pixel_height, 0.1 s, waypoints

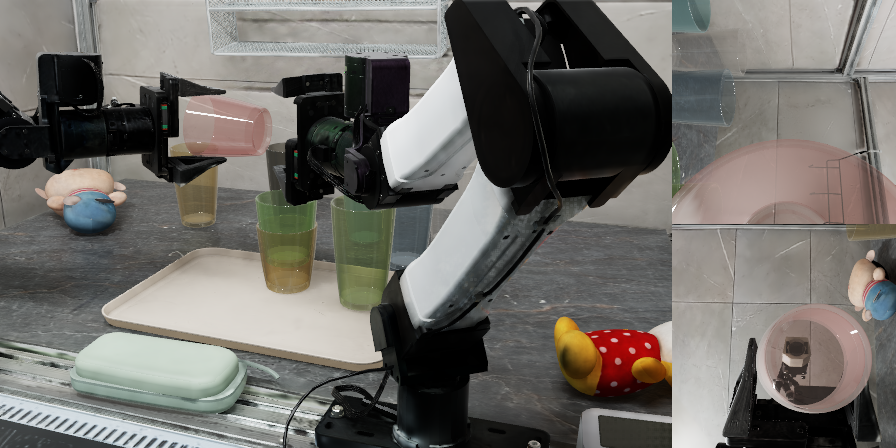R -62 159 840, -59 0 81, 0 100 0, 91. L -158 171 929, 85 5 52, 5 -100 1, 82. Camera 403, 0 31 95, 100 0 0

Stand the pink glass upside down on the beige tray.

R283130245501501500501 L212119243501500494459
